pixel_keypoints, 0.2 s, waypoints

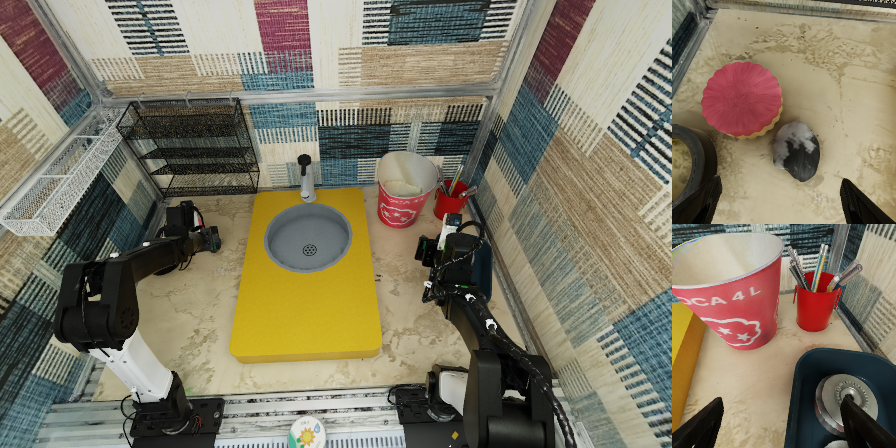R 278 46 854, 14 -43 89, 99 13 -9, 84. L -416 46 974, -18 -4 98, 97 -17 17, 85. Camera 853, -2 -64 -77

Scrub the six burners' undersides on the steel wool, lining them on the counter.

R622561488593544505630555501 L357513535386527523355536529
